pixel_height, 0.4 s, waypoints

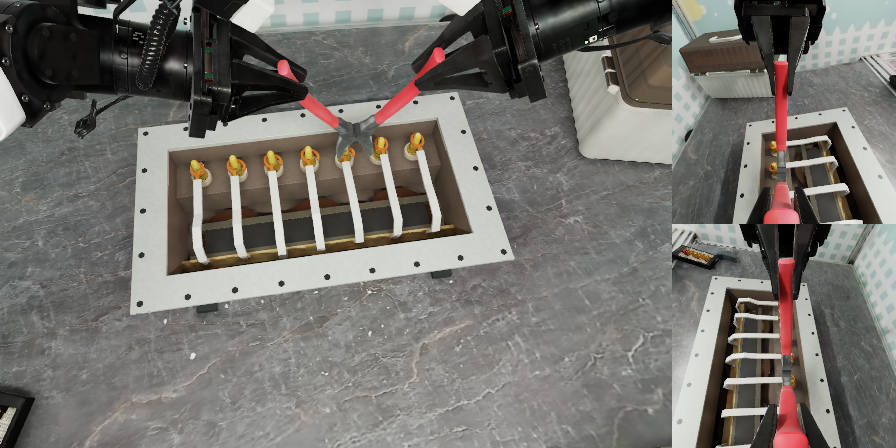R 88 306 299, -84 54 1, -10 -16 98, 15. L -38 310 288, 93 34 14, 9 16 -98, 15. Camera 565, 1 91 42, 100 -1 0

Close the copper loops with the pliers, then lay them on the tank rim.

R425069255500497505485 L283079259501500498485
